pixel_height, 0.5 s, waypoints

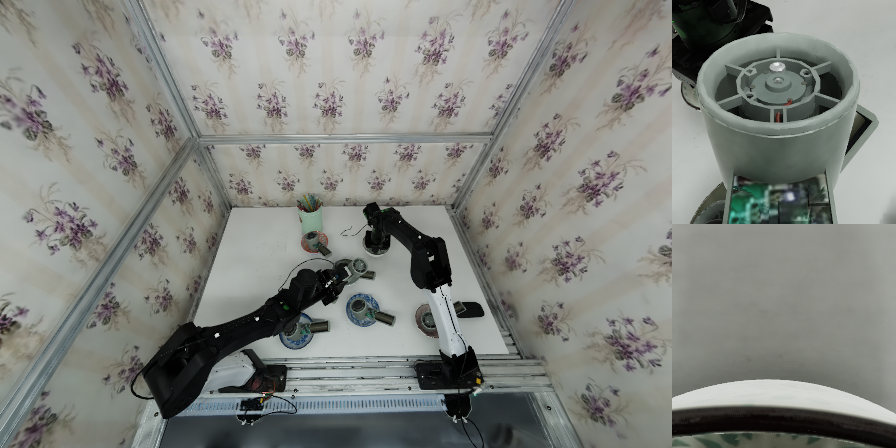R 177 870 605, 3 99 15, 99 -1 -14, 39. L 20 726 384, 69 38 62, 52 34 -78, 36. Camera 896, 0 76 65, 100 -1 0

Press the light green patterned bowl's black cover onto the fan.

R376247034500500500461 L341279166488498492464
